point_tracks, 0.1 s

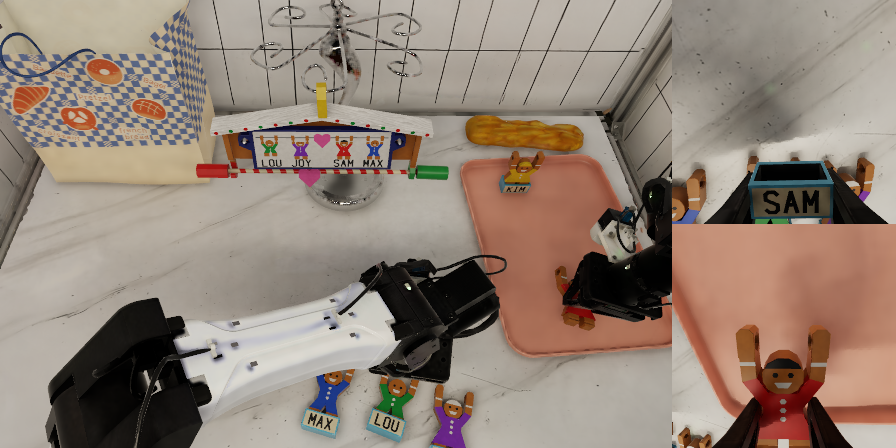R 356 113 712, -20 40 89, 95 29 8, 35. L 103 184 674, 18 41 90, 97 9 -23, 47. Camera 714, 1 -56 -83
0: (644.4, 276.5, 0.604)
1: (564.2, 296.8, 0.709)
2: (599.0, 307.5, 0.714)
10: (407.4, 341.9, 0.566)
11: (436.3, 362.4, 0.666)
12: (387.1, 354.7, 0.681)

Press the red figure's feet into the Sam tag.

0: (635.5, 271.8, 0.585)
1: (553.0, 291.6, 0.686)
2: (564.3, 296.7, 0.691)
10: (389.7, 334.1, 0.541)
11: (424.1, 350.8, 0.639)
12: (407.0, 349.9, 0.647)
